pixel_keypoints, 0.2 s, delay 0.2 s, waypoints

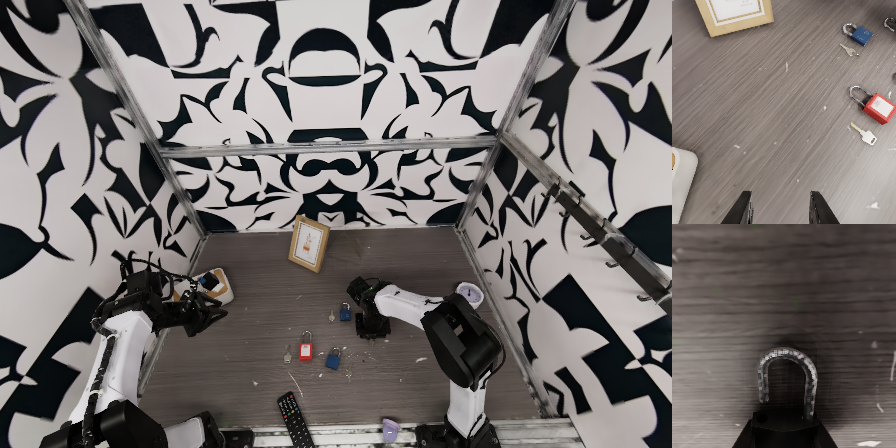R 112 357 854, 2 70 71, 100 -2 0, 31. L -319 234 723, 54 17 82, 66 52 -54, 35. Camera 877, -2 -70 -72

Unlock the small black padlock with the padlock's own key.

R537640501524665499544664500 L339634500390639495380615502
